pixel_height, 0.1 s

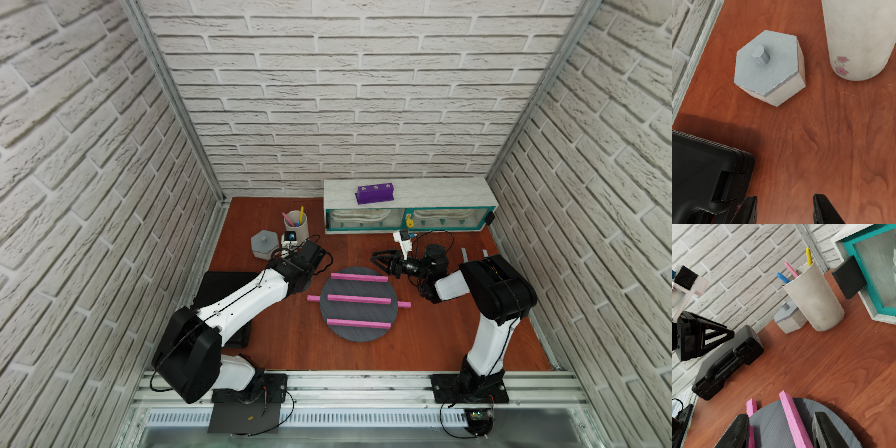R 129 754 468, -95 5 32, 29 59 75, 36. L -168 738 428, -41 67 62, 91 33 24, 34. Camera 879, 0 78 63, 100 0 0

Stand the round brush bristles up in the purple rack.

R376258124 L290251157523503495499
